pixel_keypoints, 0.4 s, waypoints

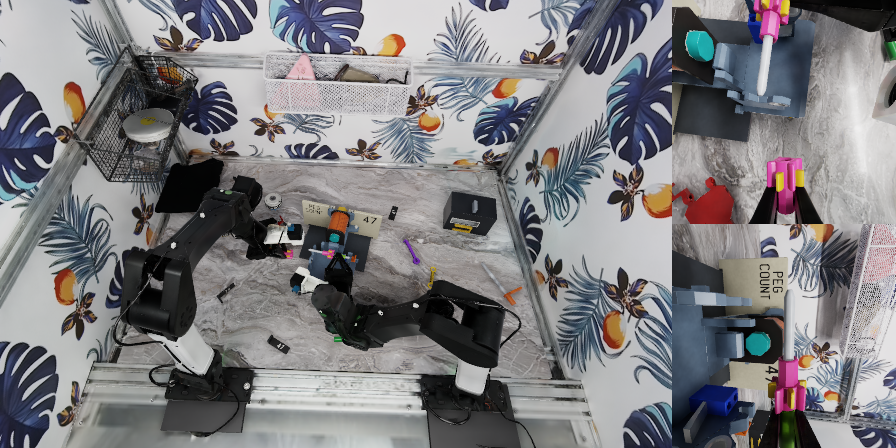R 5 90 897, 0 -73 69, 6 -68 -73, 10. L -141 76 910, 50 50 70, -9 84 -53, 11. Camera 936, 2 -56 -83

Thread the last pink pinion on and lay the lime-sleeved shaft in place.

R502613500502555496502548504 L424501501452541505453531499
